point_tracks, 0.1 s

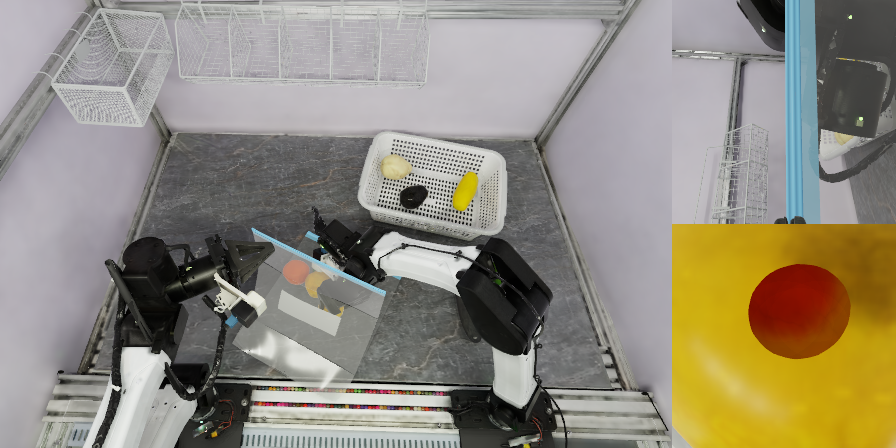R -6 190 841, -36 66 65, 76 -19 62, 56. L -123 44 654, 88 -36 32, -4 60 80, 3. Camera 845, 0 -53 -85
0: (354.5, 278.2, 0.762)
1: (320.1, 314.2, 0.817)
2: (346.0, 302.9, 0.864)
10: (197.5, 276.7, 0.617)
11: (266.4, 252.8, 0.663)
12: (264.9, 245.7, 0.645)

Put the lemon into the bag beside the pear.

0: (354.3, 277.1, 0.759)
1: (320.4, 312.4, 0.816)
2: (344.3, 301.9, 0.860)
10: (197.5, 276.6, 0.617)
11: (266.3, 252.3, 0.662)
12: (265.0, 246.0, 0.646)
